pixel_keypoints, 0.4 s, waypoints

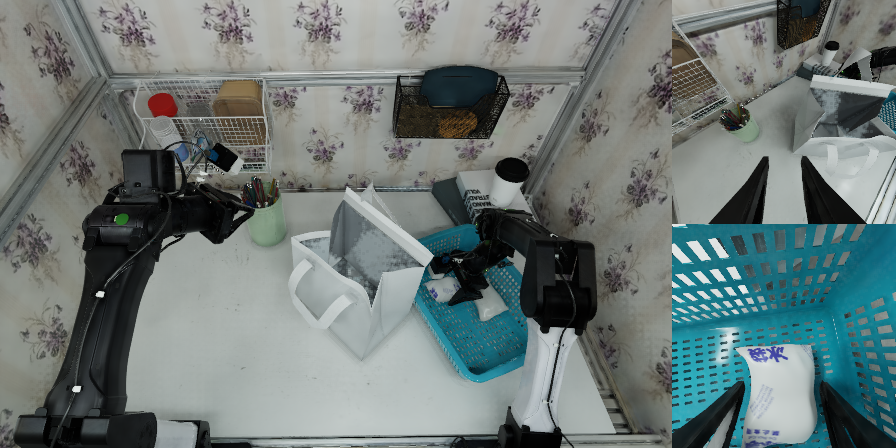R 278 160 986, -51 64 57, -24 -75 62, 75. L -171 -29 709, 55 -13 83, 76 49 -43, 30. Camera 886, 0 -65 -76

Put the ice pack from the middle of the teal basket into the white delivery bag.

R642556508616619510602579503 L349486500414485502398467499
